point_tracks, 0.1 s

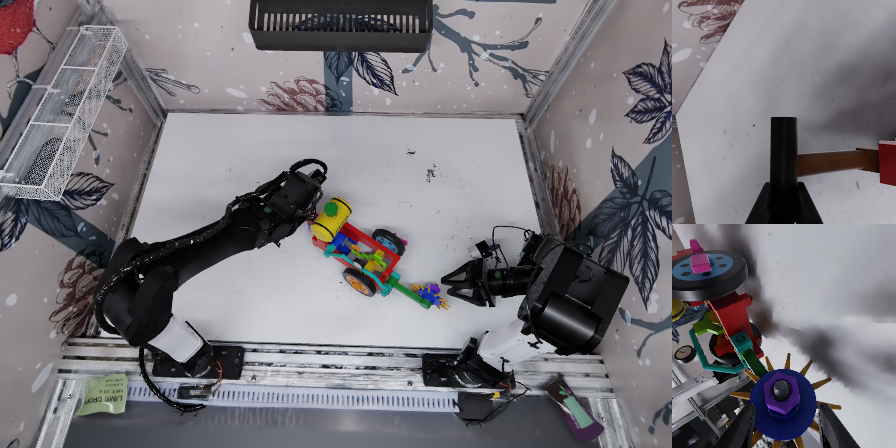R 263 143 870, -82 17 55, 50 68 53, 43. L -122 -58 911, -10 -31 95, 66 69 29, 16. Camera 908, -1 -45 -89
0: (505.2, 281.2, 0.805)
1: (445.2, 277.6, 0.853)
2: (454.3, 293.8, 0.887)
10: (284.1, 213.7, 0.797)
11: (290.6, 204.9, 0.916)
12: (280.3, 194.5, 0.906)

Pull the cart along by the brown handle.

0: (505.2, 281.2, 0.805)
1: (445.1, 277.5, 0.853)
2: (454.4, 293.9, 0.887)
10: (284.1, 213.6, 0.797)
11: (288.4, 202.7, 0.914)
12: (282.6, 196.8, 0.908)
